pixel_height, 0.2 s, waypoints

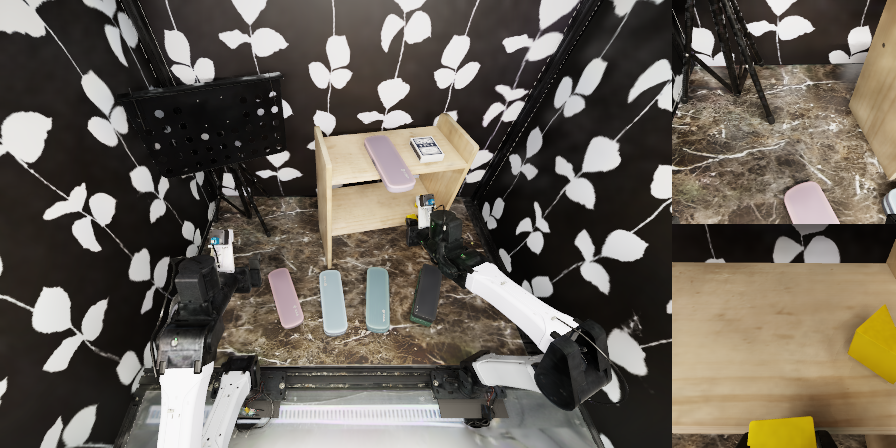R 242 631 535, -18 39 90, 98 1 19, 27. L -229 565 353, 0 44 90, 100 0 0, 90. Camera 887, 1 77 64, 100 -1 0

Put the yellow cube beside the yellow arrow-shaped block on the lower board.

R407209257503498500473 L238259319499498500501
